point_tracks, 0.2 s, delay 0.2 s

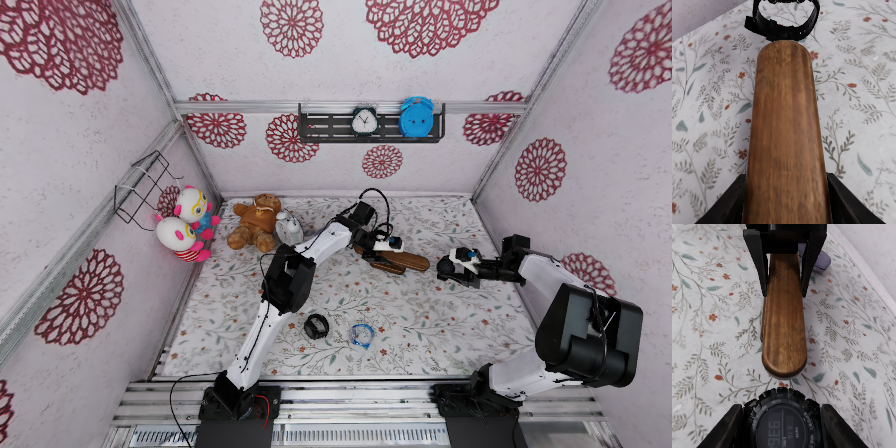R 345 132 772, -73 4 68, 31 -87 38, 53. L 185 107 855, 79 46 41, -32 87 -37, 51. Camera 799, 0 -64 -77
0: (491.5, 269.9, 0.691)
1: (445.2, 277.6, 0.758)
2: (448.5, 255.7, 0.787)
10: (364.0, 239.7, 0.805)
11: (387.2, 264.5, 0.842)
12: (392.2, 245.7, 0.868)

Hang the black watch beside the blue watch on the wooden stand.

0: (481.6, 268.2, 0.699)
1: (437.1, 273.5, 0.771)
2: (440.4, 255.8, 0.794)
10: (364.0, 239.7, 0.805)
11: (387.7, 262.8, 0.844)
12: (391.7, 247.4, 0.865)
